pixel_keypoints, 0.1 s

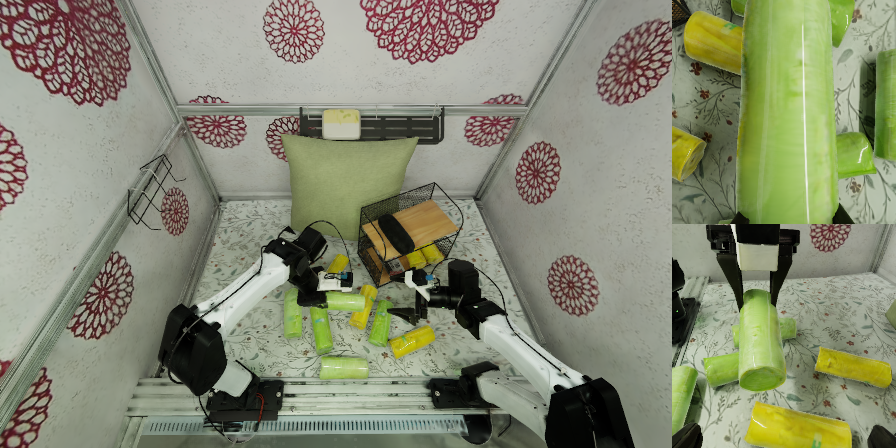R 158 192 761, -94 2 33, 19 -77 61, 93. L -33 212 782, 40 63 67, -4 74 -68, 38. Camera 898, 0 -63 -78

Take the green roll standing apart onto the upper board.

R590604498543635486544573495 L470574496494609512494599478
